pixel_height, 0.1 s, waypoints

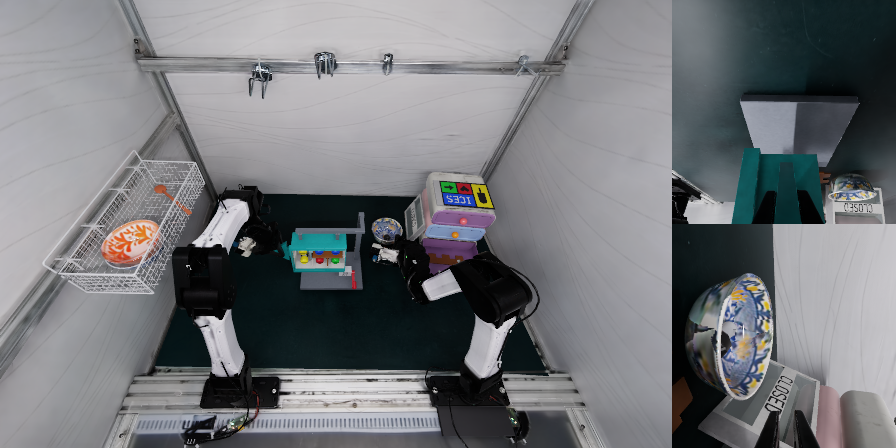R 229 764 578, -8 24 97, 2 -97 24, 11. L -167 721 487, 42 91 -1, -1 2 100, 10. Camera 865, 1 76 64, 100 -1 0

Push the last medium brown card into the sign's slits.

R395239090475489500499 L280252145500500500490
